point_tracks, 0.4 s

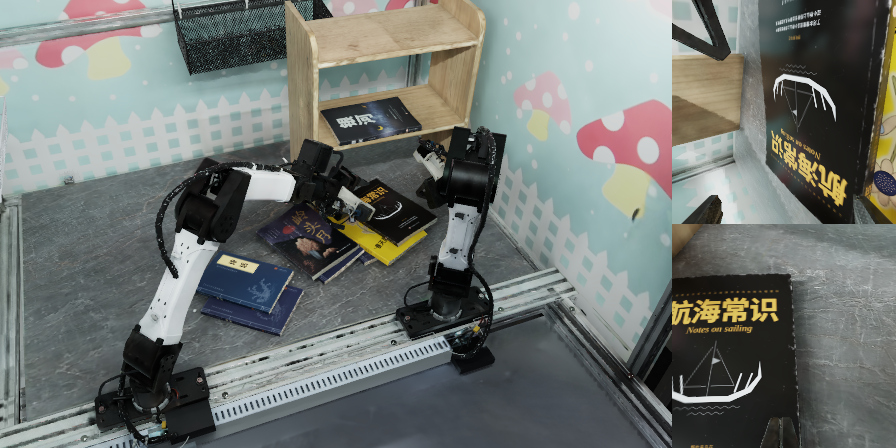R 207 -77 1504, -54 9 84, 74 -42 53, 0. L 50 -65 1472, 67 10 73, -43 86 28, 69. Camera 1018, 1 -75 -66
0: (456.1, 185.0, 1.404)
1: (418.5, 193.7, 1.499)
2: (424.0, 190.5, 1.510)
10: (322.0, 189.3, 1.384)
11: (348.6, 212.6, 1.485)
12: (365.2, 180.2, 1.460)

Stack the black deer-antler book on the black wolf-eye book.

0: (456.1, 181.4, 1.402)
1: (417.8, 188.9, 1.496)
2: (423.3, 185.5, 1.506)
10: (321.9, 191.8, 1.387)
11: (348.0, 216.4, 1.486)
12: (365.2, 183.9, 1.463)
